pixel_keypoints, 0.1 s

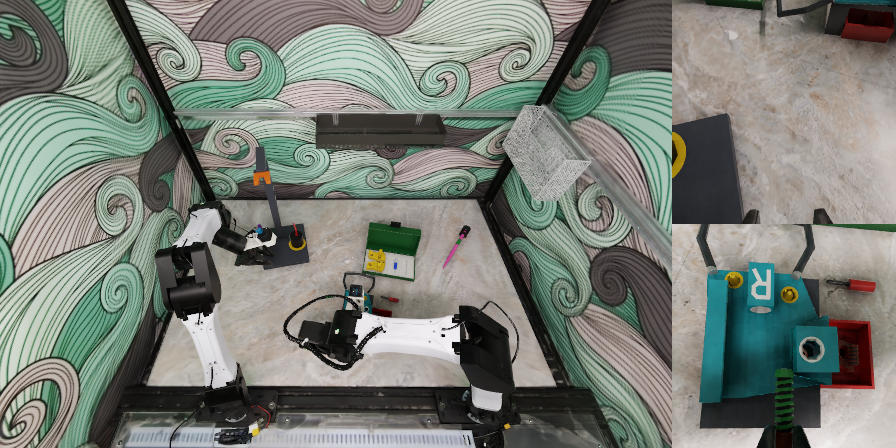R 59 268 787, 21 6 97, 97 6 -22, 9. L -203 106 894, 74 45 50, -5 77 -63, 29. Camera 879, 0 -64 -77

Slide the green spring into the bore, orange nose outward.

R511667510512641508519644513 L398527500433564497436540503
